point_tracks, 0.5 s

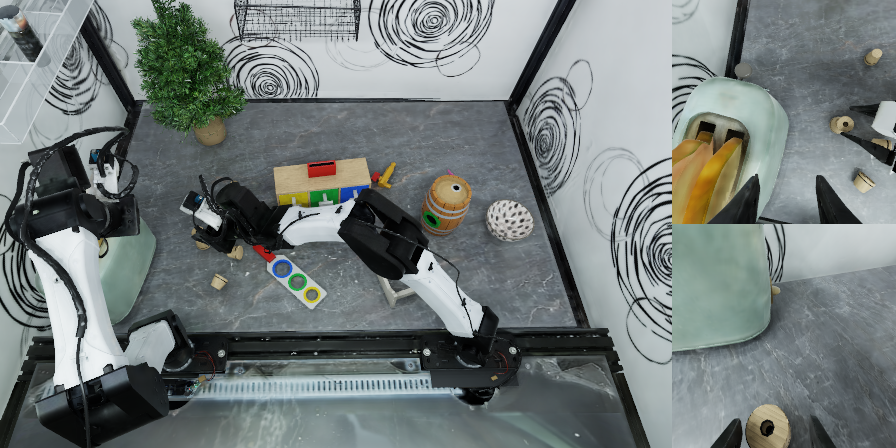R -311 12 936, -84 6 53, 26 -83 50, 47. L -400 -15 756, -18 3 98, 98 -9 18, 39. Camera 881, 1 -51 -86
0: (238.3, 225.9, 0.872)
1: (194.9, 241.3, 0.919)
2: (207.2, 217.3, 0.953)
10: (95.5, 212.2, 0.638)
11: (138.4, 214.5, 0.762)
12: (104.2, 217.3, 0.751)

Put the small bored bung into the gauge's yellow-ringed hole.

0: (236.6, 226.8, 0.877)
1: (193.8, 243.0, 0.925)
2: (205.8, 219.1, 0.959)
10: (95.7, 212.2, 0.638)
11: (138.6, 214.4, 0.762)
12: (104.0, 217.3, 0.751)
